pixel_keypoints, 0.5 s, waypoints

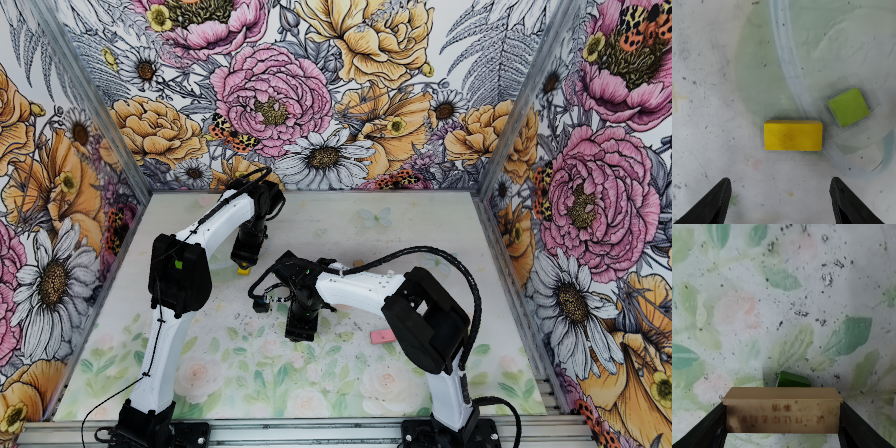R -97 245 881, -29 60 74, 4 -77 64, 74. L -243 86 983, -28 61 74, 10 -75 65, 72. Camera 884, 0 -65 -76

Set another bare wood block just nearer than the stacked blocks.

R475598492459636521469610487 L414505504414522507404567504
